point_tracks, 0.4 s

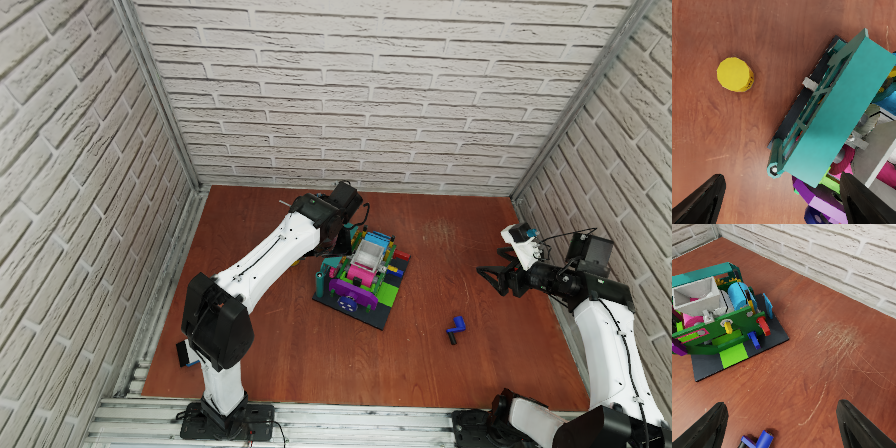R 360 86 777, -55 -19 82, 78 -47 41, 78. L -34 63 836, -6 29 96, 99 -8 9, 83. Camera 905, 4 -61 -79
0: (548.0, 278.5, 0.679)
1: (479.8, 273.0, 0.757)
2: (505.1, 250.7, 0.797)
10: (323.6, 237.1, 0.722)
11: (343.0, 247.6, 0.841)
12: (301.6, 251.0, 0.832)

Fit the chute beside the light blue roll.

0: (547.9, 278.4, 0.679)
1: (479.7, 273.0, 0.757)
2: (505.1, 250.6, 0.797)
10: (296.5, 238.7, 0.717)
11: (310.8, 244.5, 0.844)
12: (272.0, 260.7, 0.811)
